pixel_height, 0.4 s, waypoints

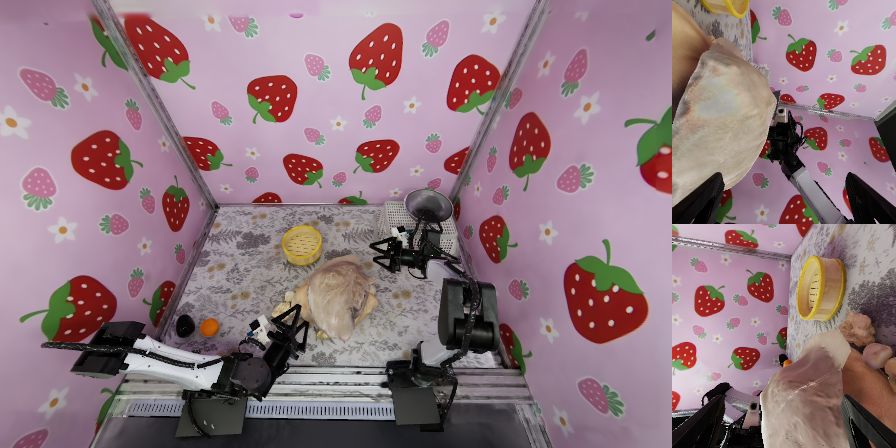R 117 717 471, -94 19 30, 21 98 5, 88. L -110 685 245, 46 5 88, -12 -99 12, 92. Camera 899, -2 77 64, 100 2 0

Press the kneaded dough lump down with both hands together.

R368256231489495490491 L311304222495543524493
